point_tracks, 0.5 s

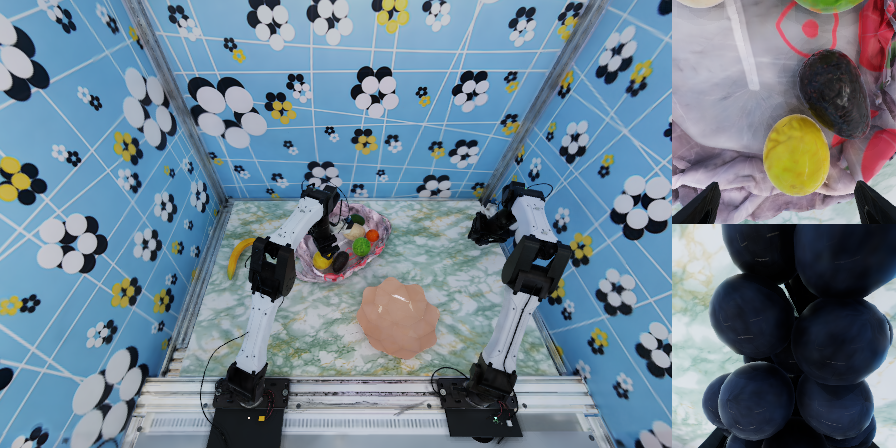R 508 50 979, -15 49 86, 96 26 1, 58. L -45 81 965, 3 62 78, 47 68 -56, 93. Camera 888, -1 -64 -77
0: (501.0, 221.2, 0.876)
1: (468.1, 235.2, 0.979)
2: (489.2, 240.9, 0.980)
10: (320.7, 225.9, 0.871)
11: (330.3, 259.2, 0.933)
12: (316.2, 235.7, 0.996)

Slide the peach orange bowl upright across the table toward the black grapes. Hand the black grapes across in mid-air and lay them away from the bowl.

0: (496.1, 227.3, 0.914)
1: (476.0, 246.8, 1.010)
2: (486.9, 249.5, 1.002)
10: (319.9, 226.8, 0.860)
11: (328.7, 261.4, 0.919)
12: (314.9, 237.6, 0.984)
